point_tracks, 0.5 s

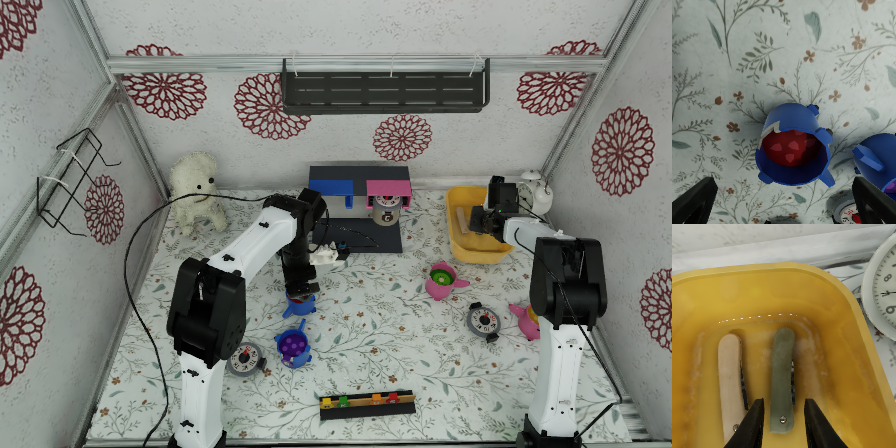R 410 -13 1107, 15 -7 99, 98 16 -14, 32. L -82 127 927, 2 61 79, 25 76 -60, 94. Camera 897, 0 -64 -77
0: (494.8, 222.1, 0.989)
1: (474.8, 217.8, 1.111)
2: (494.1, 220.7, 1.104)
10: (295.3, 249.8, 0.833)
11: (305.4, 300.7, 0.893)
12: (295.8, 259.0, 0.962)

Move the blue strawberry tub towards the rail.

0: (494.8, 222.1, 0.989)
1: (474.7, 217.8, 1.111)
2: (494.2, 220.8, 1.104)
10: (295.3, 253.3, 0.839)
11: (304.7, 304.9, 0.896)
12: (294.1, 263.6, 0.967)
